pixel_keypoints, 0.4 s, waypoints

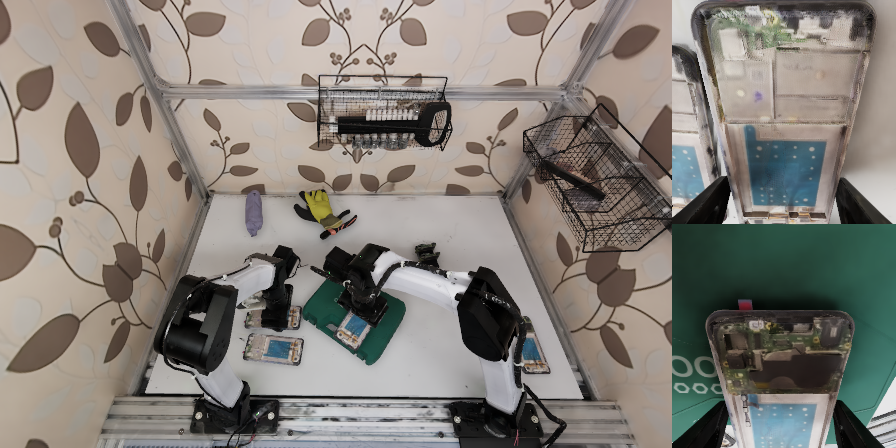R 68 241 863, 1 65 76, 81 44 -39, 73. L -155 258 922, 0 65 76, 5 -76 65, 73. Camera 899, -1 -63 -77

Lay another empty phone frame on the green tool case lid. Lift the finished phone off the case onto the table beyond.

R578604464554628462587647476 L448584413461599420446640428
